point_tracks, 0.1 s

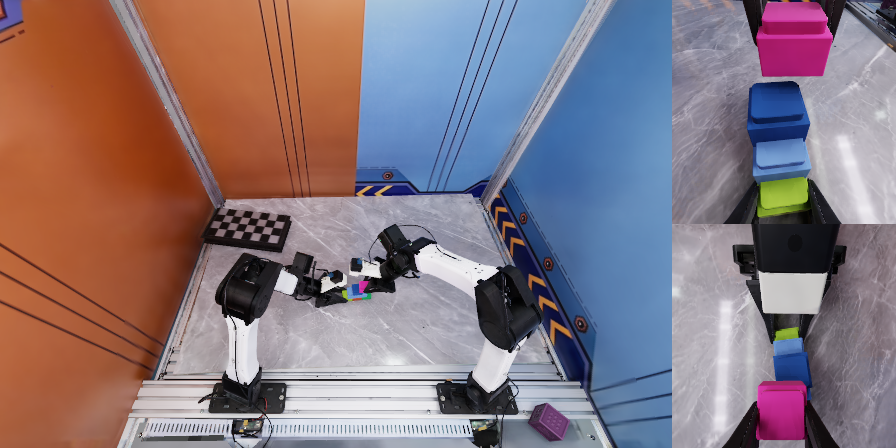R 99 194 887, -55 55 63, 2 -75 67, 31. L 26 241 950, 90 31 30, -3 75 -67, 33. Camera 900, -1 -64 -77
0: (393.1, 268.6, 0.812)
1: (367.8, 293.1, 0.870)
2: (366.9, 278.7, 0.904)
10: (310.7, 287.1, 0.914)
11: (343.7, 303.0, 0.933)
12: (343.9, 288.6, 0.968)

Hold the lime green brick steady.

0: (392.0, 267.3, 0.813)
1: (366.5, 289.5, 0.877)
2: (365.9, 278.3, 0.903)
10: (310.4, 286.7, 0.914)
11: (343.4, 300.5, 0.938)
12: (343.5, 289.8, 0.964)
